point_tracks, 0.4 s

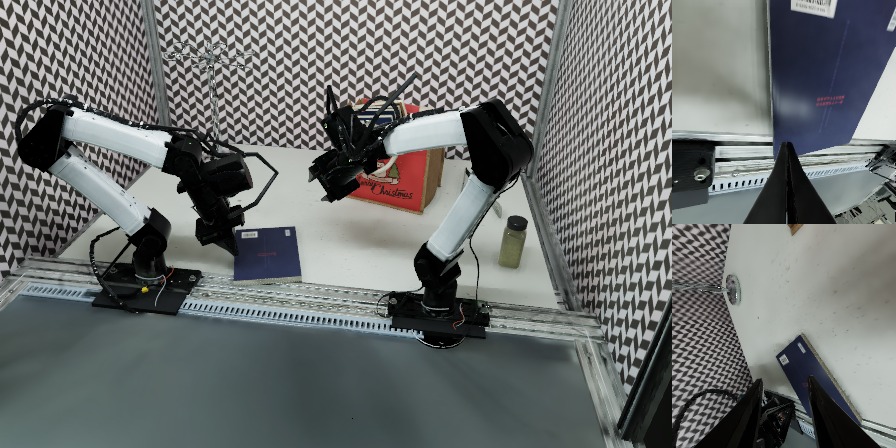R -37 -81 1249, -47 30 83, 56 83 1, 44. L -221 57 1207, 27 75 60, 95 -32 -3, 0. Camera 733, 1 -85 -52
0: (345.3, 167.2, 1.150)
1: (311.6, 176.1, 1.249)
2: (327.4, 199.6, 1.250)
10: (212.0, 207.9, 1.135)
11: (238.7, 248.9, 1.207)
12: (230.0, 251.8, 1.207)

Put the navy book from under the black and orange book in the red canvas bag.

0: (337.1, 192.2, 1.144)
1: (301.5, 195.0, 1.238)
2: (317.8, 215.2, 1.250)
10: (212.1, 207.8, 1.135)
11: (238.7, 248.7, 1.207)
12: (230.0, 251.7, 1.208)
